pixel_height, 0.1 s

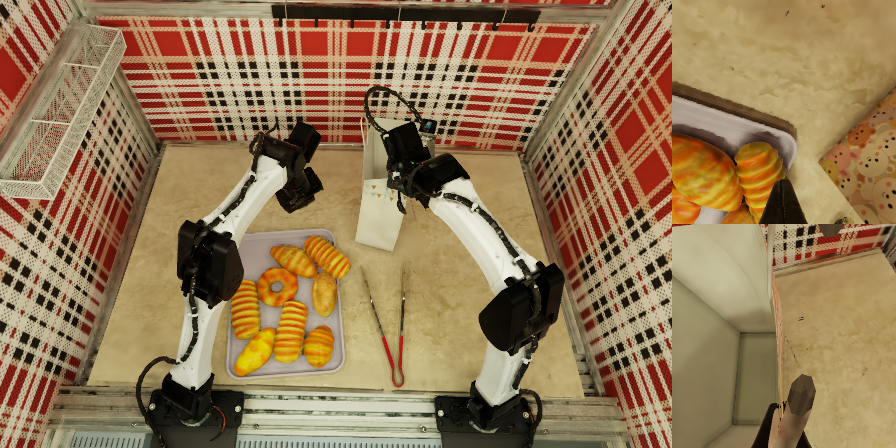R 182 709 573, 21 72 66, 96 0 -30, 2. L -67 826 581, 14 96 23, 86 -23 46, 0. Camera 970, 1 85 53, 100 -1 0

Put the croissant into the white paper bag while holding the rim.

R415175261500500500498 L305202141499500500500
